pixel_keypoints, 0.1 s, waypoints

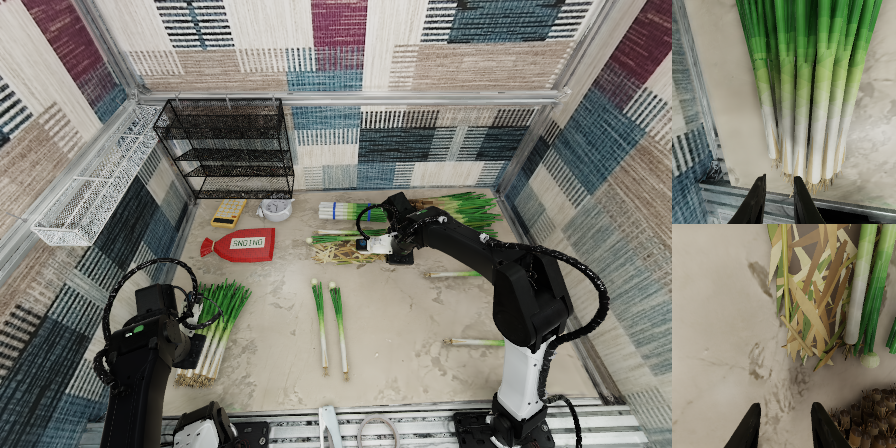R 163 86 854, -8 35 93, 2 -93 36, 36. L -342 285 660, -25 46 85, 96 24 15, 21. Camera 798, -1 -63 -78

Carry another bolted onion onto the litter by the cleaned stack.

R604557430586593429584563437 L335681500358692500339687500
